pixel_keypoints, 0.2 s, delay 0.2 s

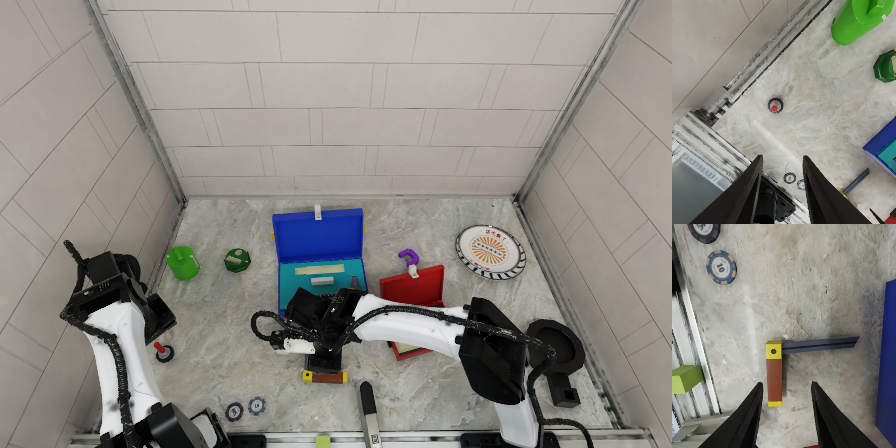R -40 306 813, -24 64 73, 4 -74 67, 48. L -376 222 742, -18 46 87, 70 -56 44, 41. Camera 886, 1 -65 -76

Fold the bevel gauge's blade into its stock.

R491683490480736494483690493 L301641500333643502304678498
